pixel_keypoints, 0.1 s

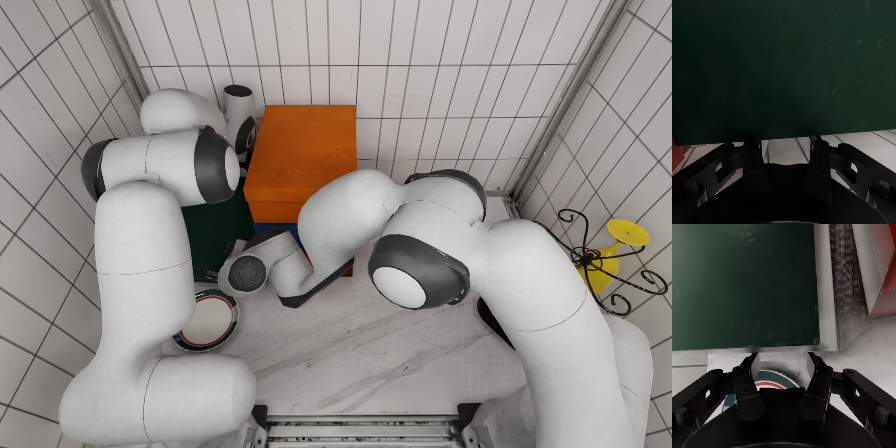R -291 157 950, -38 19 91, 89 34 30, 55. L -306 -154 1142, -17 57 80, -98 -16 -10, 42. Camera 881, -1 -64 -77

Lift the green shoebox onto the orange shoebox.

R396563503377559503407572506 L402397495395437490411442489
